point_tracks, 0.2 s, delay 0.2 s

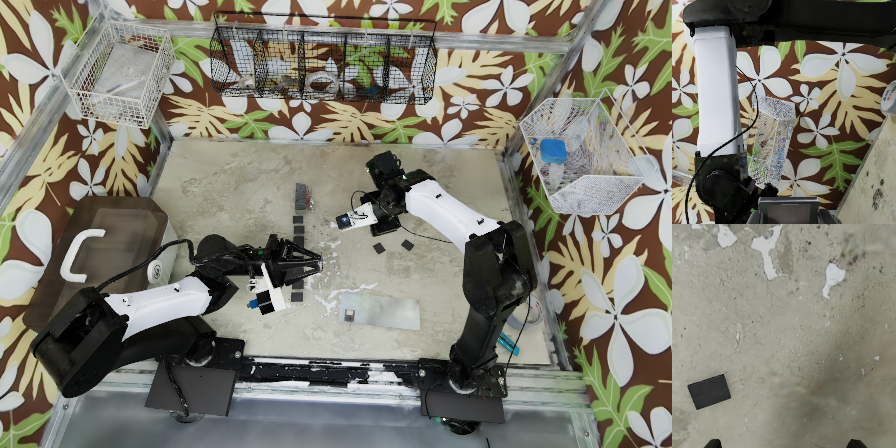R 90 -8 955, -25 27 93, -31 -93 19, 54. L -40 76 719, 98 -1 -18, 12 74 66, 22. Camera 926, 2 -52 -85
0: (388.0, 206.3, 0.843)
1: (375.3, 234.3, 0.948)
2: (366.0, 207.7, 0.962)
10: (257.4, 262.0, 0.740)
11: (317.1, 269.8, 0.732)
12: (313.7, 255.5, 0.705)

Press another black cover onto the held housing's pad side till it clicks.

0: (387.5, 215.1, 0.893)
1: (386.9, 245.7, 0.989)
2: (372.0, 223.8, 1.015)
10: (257.4, 262.0, 0.740)
11: (316.6, 267.7, 0.728)
12: (314.3, 257.7, 0.709)
